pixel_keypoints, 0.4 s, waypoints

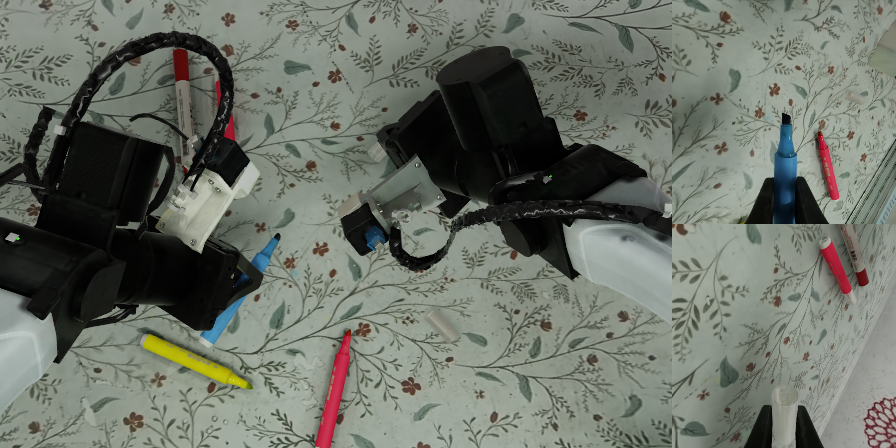R 57 -80 714, -49 -24 84, -53 -69 -50, 14. L -86 48 662, 55 12 83, 76 34 -56, 14. Camera 750, 0 -26 -97

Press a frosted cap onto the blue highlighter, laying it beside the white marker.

R608426488509388450500370452 L298537485421558476407549468
